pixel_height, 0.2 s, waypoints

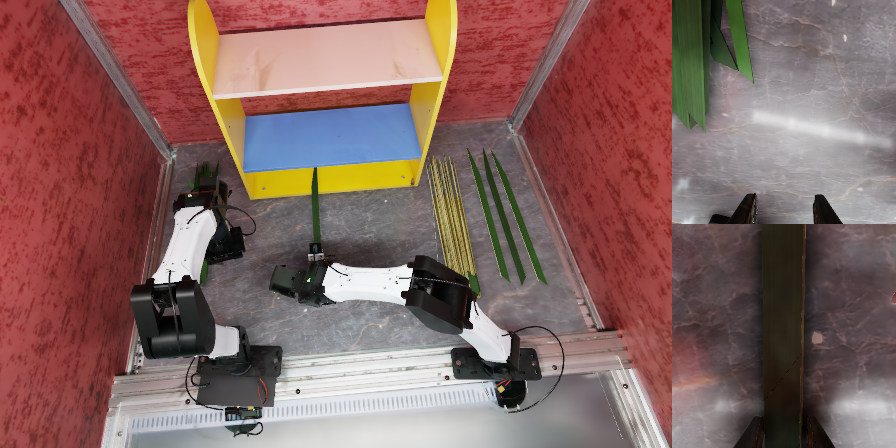R -65 953 329, -1 94 35, 100 -1 7, 21. L -287 861 379, -6 100 -1, 96 6 28, 30. Camera 968, -2 88 48, 100 2 0

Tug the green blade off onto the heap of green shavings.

R320291050503499513479 L243260111508492488501
